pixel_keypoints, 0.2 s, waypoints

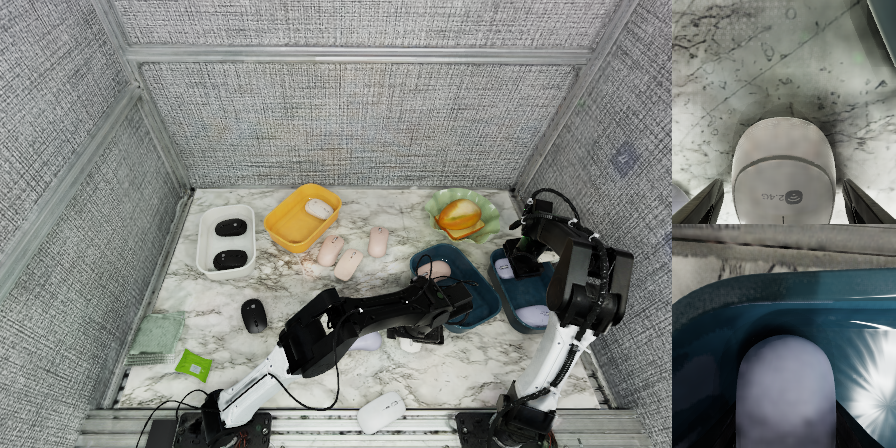R 514 126 998, 14 50 85, 10 85 -51, 58. L 189 278 888, 0 49 87, 99 11 -6, 84. Camera 881, 1 -63 -77

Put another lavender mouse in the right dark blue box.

R689543505672557499680584508 L584644501595666500551658501
